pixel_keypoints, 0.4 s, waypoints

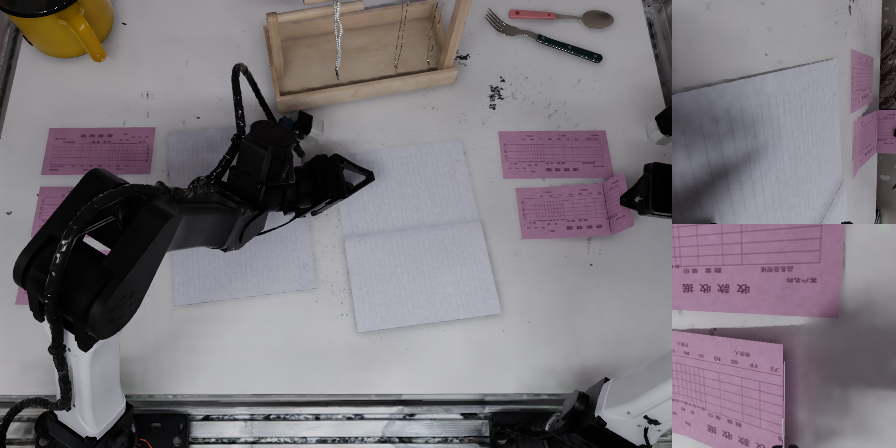R 429 -36 858, -32 8 95, 95 10 31, 0. L 31 -63 896, 83 -12 55, 50 -27 -82, 49. Camera 852, -1 -35 -94

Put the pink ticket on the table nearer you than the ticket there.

R862448506788466505797468503 L450463517527445525500472523
